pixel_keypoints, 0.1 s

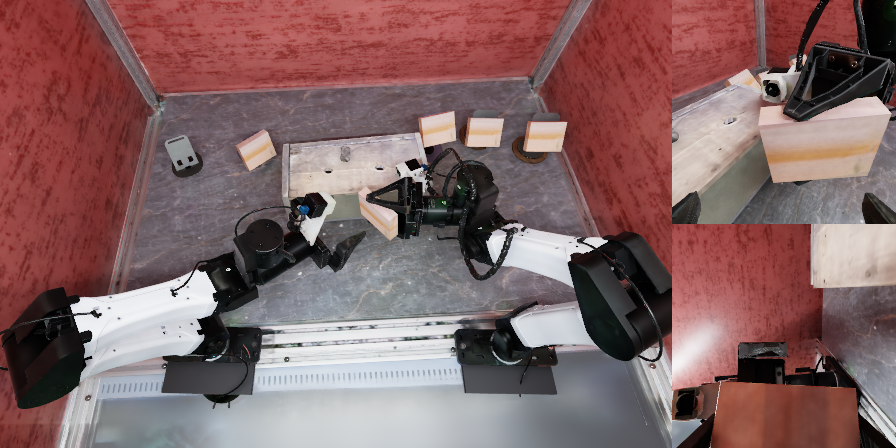R 75 -29 739, -99 -3 14, 11 48 87, 73. L 13 -10 721, 79 -47 41, 61 68 -40, 95. Camera 845, -1 -46 -89

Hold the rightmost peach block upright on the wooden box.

R601473488538453504537473460 L459534487533521469495451472
